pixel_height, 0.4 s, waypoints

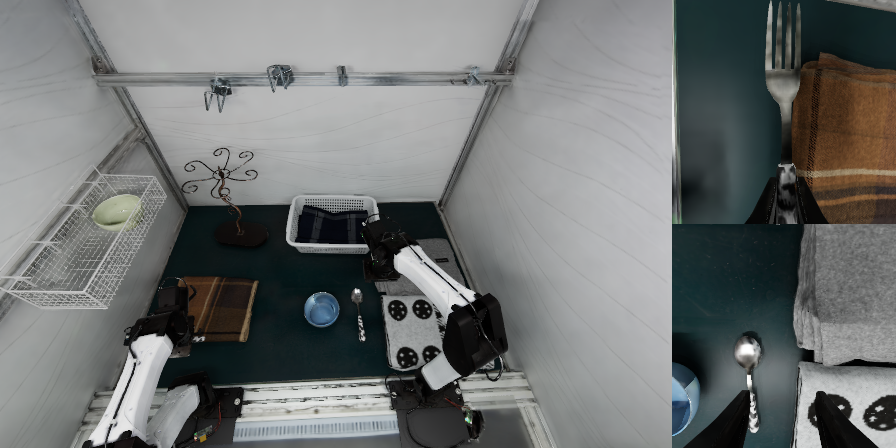R 140 762 443, -1 97 26, 100 -1 5, 50. L -433 814 260, -36 92 17, -10 -21 97, 11. Camera 899, 1 76 65, 100 -1 0

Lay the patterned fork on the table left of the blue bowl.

R377276137500500500501 L198332089529549496489
